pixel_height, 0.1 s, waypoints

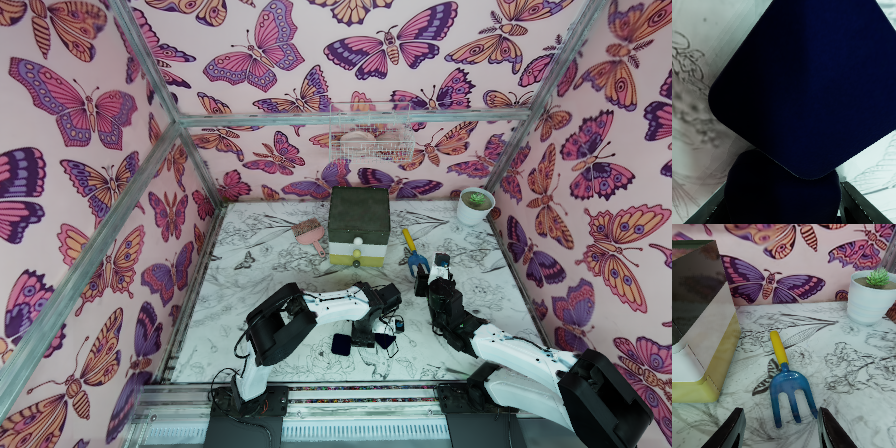R 269 741 426, 7 29 95, 100 0 -7, 50. L 67 884 283, 1 100 1, -9 1 -100, 65. Camera 898, -1 78 63, 100 2 0

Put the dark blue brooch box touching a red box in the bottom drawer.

R429268158501499499499 L361331011500499501452
